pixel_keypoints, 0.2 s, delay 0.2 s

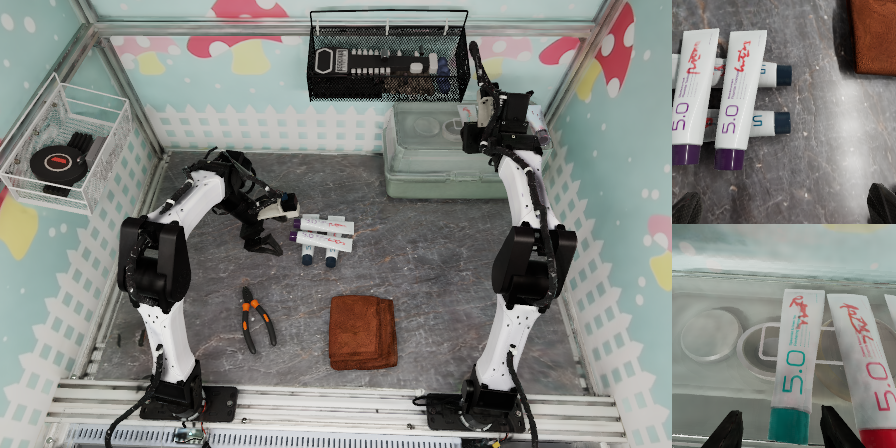R 337 -224 1008, -6 -35 94, 100 -7 4, 48. L -137 26 1002, 60 51 62, -3 78 -62, 93. Camera 970, 0 -56 -83

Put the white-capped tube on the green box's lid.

R663367472630352473655349472 L408476500441547498447487502
